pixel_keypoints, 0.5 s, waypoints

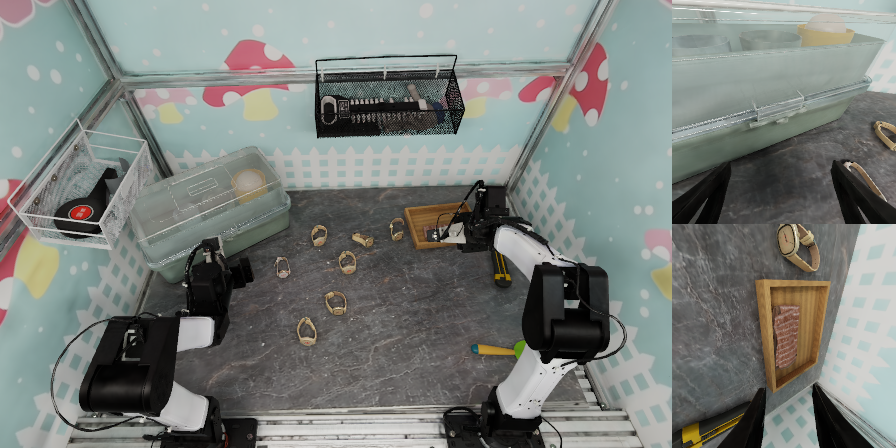R 340 23 964, -6 4 100, -10 -99 4, 40. L -288 93 927, -12 -52 85, 99 -16 4, 90. Camera 872, -1 -63 -77

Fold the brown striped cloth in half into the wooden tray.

R643508498624528499621492499 L385598500
